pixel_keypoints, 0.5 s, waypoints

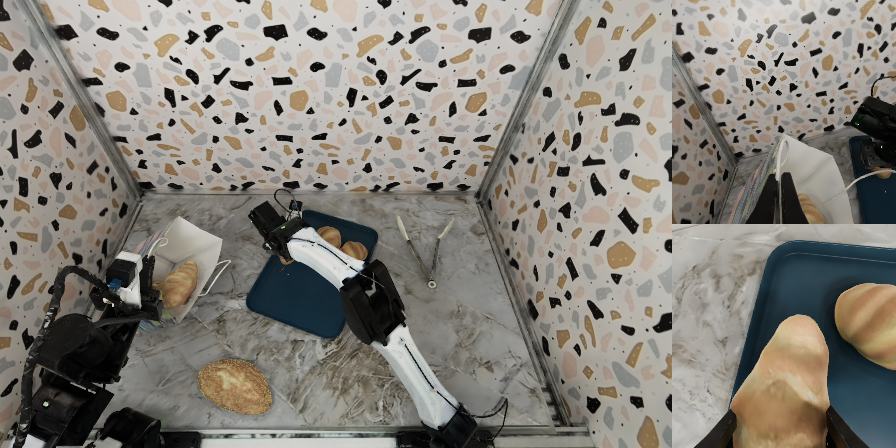R -126 59 1012, -1 8 100, 98 20 0, 55. L -339 71 652, 7 -78 62, 95 24 19, 3. Camera 879, 1 -65 -76

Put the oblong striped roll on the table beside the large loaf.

R463624345444612355471612370 L283654500317560499308557501
